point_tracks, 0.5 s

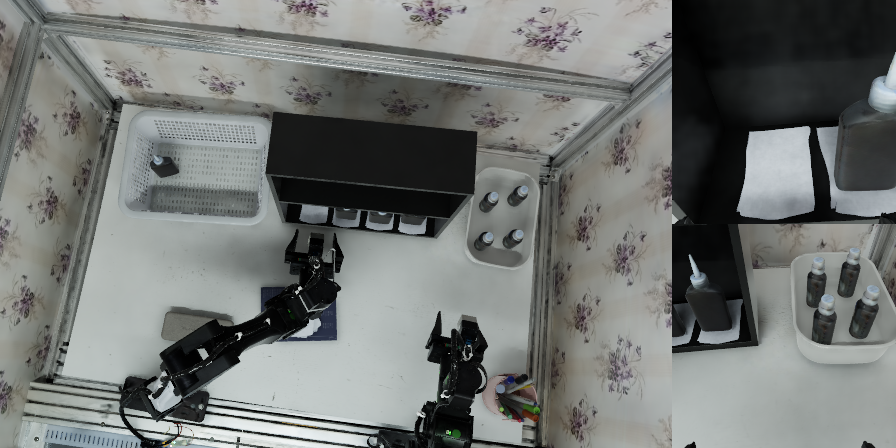R 256 206 1275, 18 -77 61, 98 20 -4, 70. L -47 29 1409, 8 -88 47, 99 12 6, 81. Camera 1481, 1 -23 -97
0: (453.7, 374.1, 1.202)
1: (436.3, 317.2, 1.277)
2: (478.6, 326.2, 1.273)
10: (311.0, 284.4, 1.353)
11: (337.4, 239.1, 1.412)
12: (294.2, 234.1, 1.406)

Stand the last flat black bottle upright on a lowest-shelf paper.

0: (453.5, 374.1, 1.202)
1: (436.2, 317.1, 1.277)
2: (478.7, 326.3, 1.273)
10: (271.8, 281.7, 1.308)
11: (300.6, 237.5, 1.377)
12: (255.8, 232.9, 1.373)
